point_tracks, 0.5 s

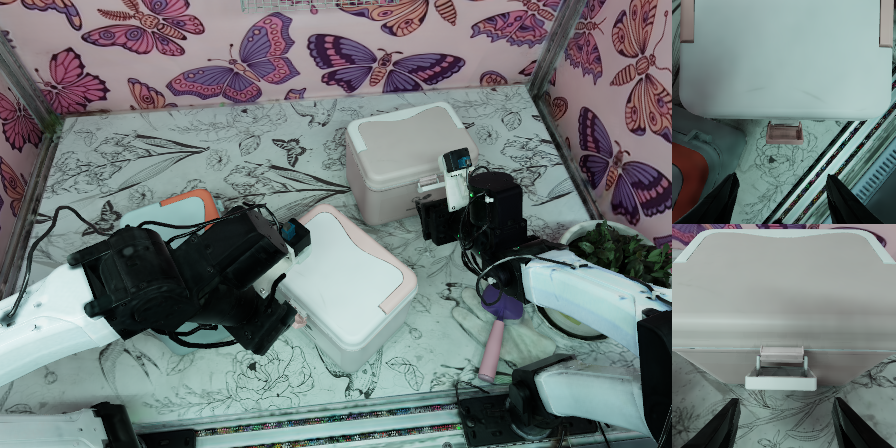R 178 -40 824, -27 -40 88, 95 -25 17, 64. L -88 110 630, 31 24 92, 72 57 -39, 63. Camera 782, 0 -56 -83
0: (474.7, 229.2, 0.718)
1: (416.2, 206.9, 0.816)
2: (460.4, 195.0, 0.831)
10: (222.0, 297.9, 0.519)
11: (291.0, 327.5, 0.613)
12: (249.5, 287.5, 0.646)

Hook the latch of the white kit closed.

0: (472.7, 227.4, 0.720)
1: (414.7, 203.7, 0.817)
2: (459.2, 192.1, 0.831)
10: (221.8, 300.8, 0.522)
11: (294.2, 324.6, 0.616)
12: (253.0, 285.7, 0.648)
